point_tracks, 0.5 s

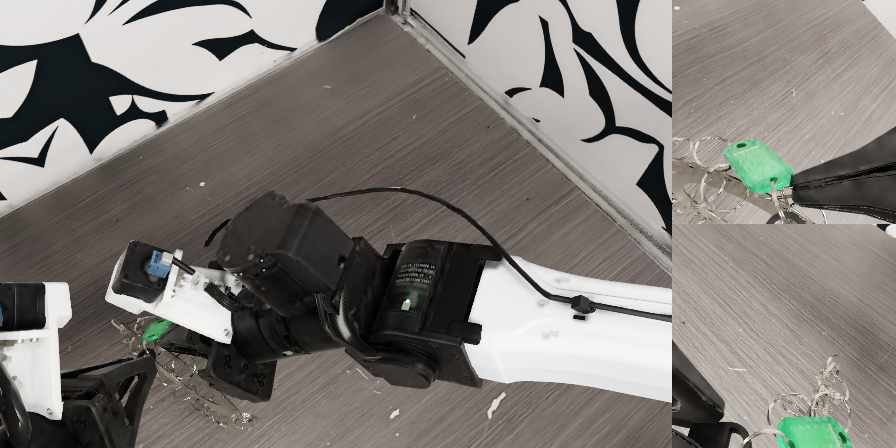R -133 97 567, -80 23 55, 12 -84 52, 2. L -162 119 541, 37 -36 86, 90 -10 -43, 17. Camera 753, 0 -50 -86
0: (286.3, 317.6, 0.501)
1: (173.4, 352.3, 0.561)
2: (179.6, 327.9, 0.572)
10: (14.6, 475.9, 0.438)
11: (149.9, 373.9, 0.533)
12: (114.2, 374.0, 0.549)

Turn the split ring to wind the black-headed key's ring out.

0: (282.3, 310.8, 0.499)
1: (166.7, 338.4, 0.560)
2: (173.0, 315.9, 0.570)
10: (7.0, 464.6, 0.443)
11: (132.4, 367.6, 0.543)
12: (112.3, 368.3, 0.552)
